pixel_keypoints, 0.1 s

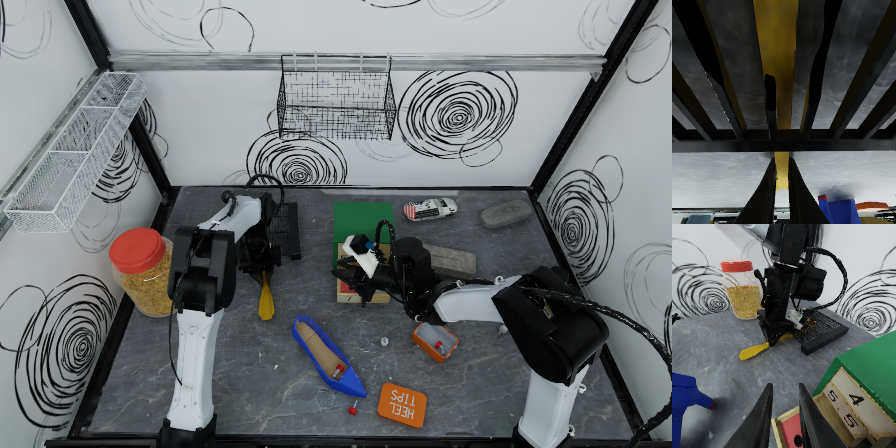R 8 101 866, -88 -13 46, 41 -69 59, 26. L -181 147 981, 4 80 60, 99 -11 7, 13. Camera 861, 1 -64 -76

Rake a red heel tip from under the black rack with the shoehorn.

R553581500500576502507557498 L420536482431588485424589486
